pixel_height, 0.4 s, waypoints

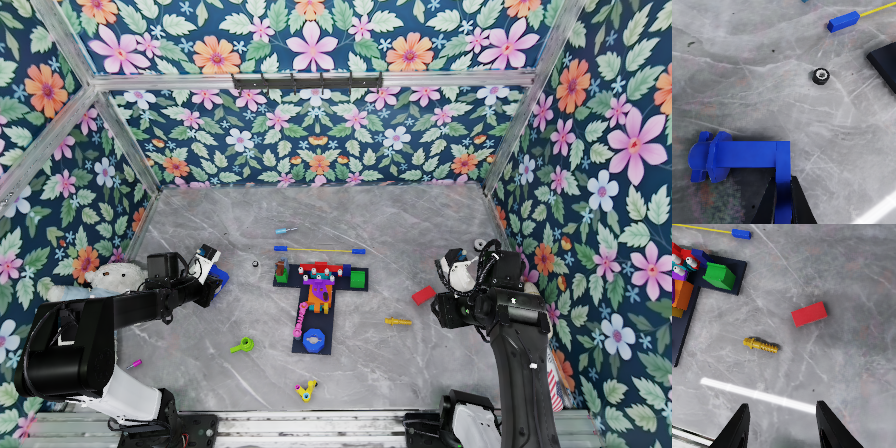R 225 705 331, -24 86 45, 96 15 22, 47. L -339 847 473, 35 71 61, 87 -1 -49, 10. Camera 883, -1 78 62, 100 1 0

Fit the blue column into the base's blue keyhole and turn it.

R434318163508454494499 L217282036500500500490
